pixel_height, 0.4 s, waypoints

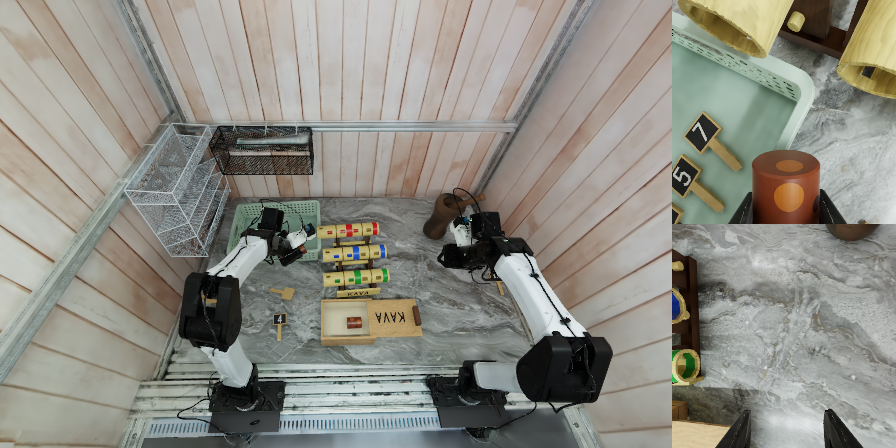R 340 717 448, -18 87 45, 98 20 2, 44. L -135 789 524, 36 85 40, 51 18 -84, 34. Camera 904, 0 77 63, 100 0 0

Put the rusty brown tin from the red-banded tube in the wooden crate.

R424305130450495479501 L300267120496439495488
